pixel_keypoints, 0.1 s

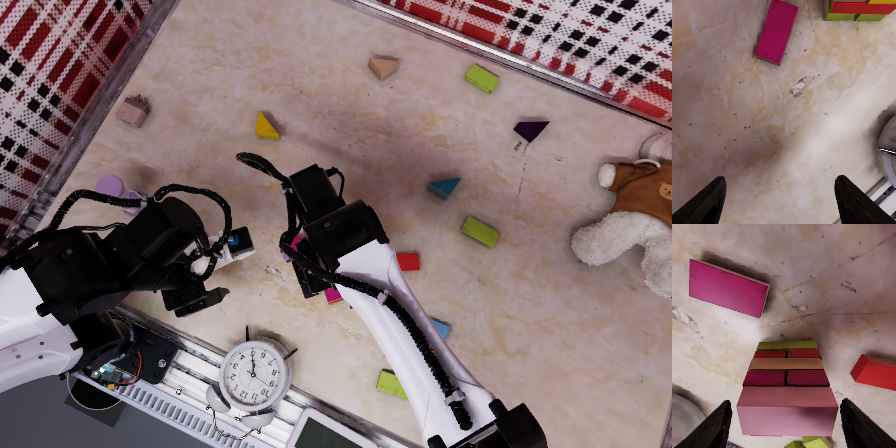R 3 69 690, -1 23 97, 94 -33 9, 78. L -190 68 680, 33 10 94, 34 91 -21, 78. Camera 766, 1 -23 -97

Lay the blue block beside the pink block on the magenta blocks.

R503546492471581493533548494 L324566500387612499369520501
